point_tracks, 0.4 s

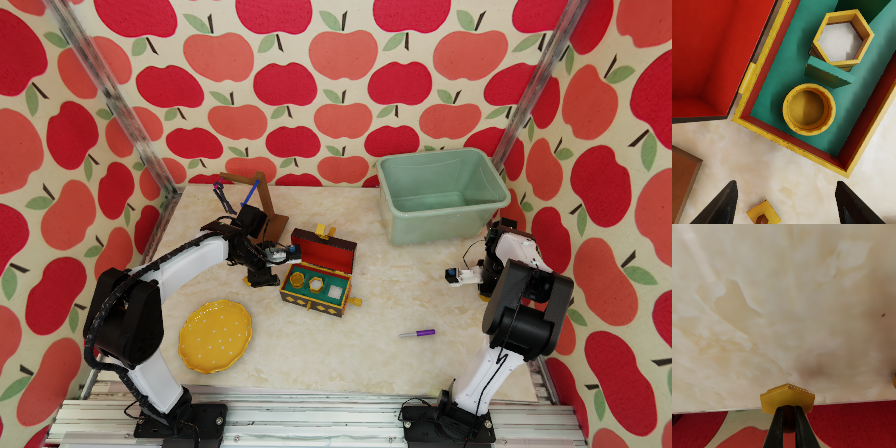R 420 191 892, 20 65 73, 22 -76 61, 10. L -168 134 894, 35 45 82, 16 83 -53, 67. Camera 885, -1 -61 -79
0: (494.8, 269.5, 0.804)
1: (488.3, 298.0, 0.883)
2: (487.6, 288.4, 0.901)
10: (251.1, 256.1, 0.796)
11: (276.5, 286.9, 0.871)
12: (274.7, 258.1, 0.917)

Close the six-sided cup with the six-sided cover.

0: (478.9, 270.7, 0.769)
1: (473.9, 298.2, 0.852)
2: (473.2, 291.4, 0.864)
10: (238.8, 258.7, 0.787)
11: (269.8, 281.5, 0.876)
12: (261.7, 253.0, 0.912)
